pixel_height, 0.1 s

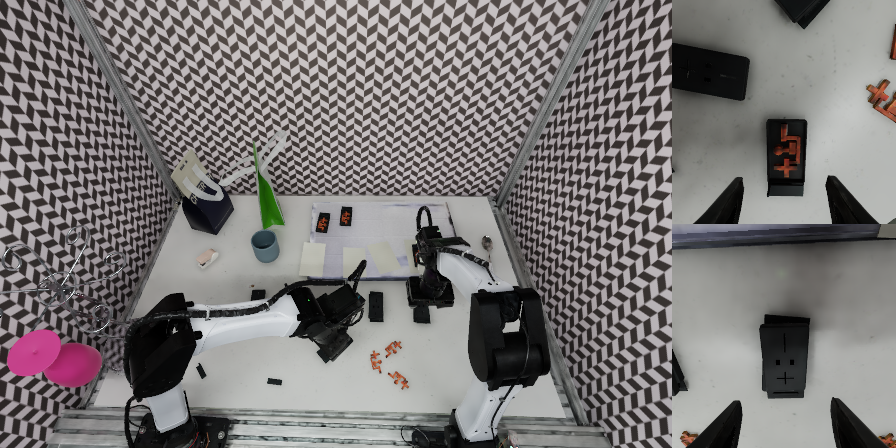R 220 824 407, 1 100 0, 100 -1 -2, 61. L -22 824 316, 18 97 17, 67 1 -74, 61. Camera 881, -1 77 64, 100 2 0

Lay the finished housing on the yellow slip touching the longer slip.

R425306050500500501501 L334340049500500500499
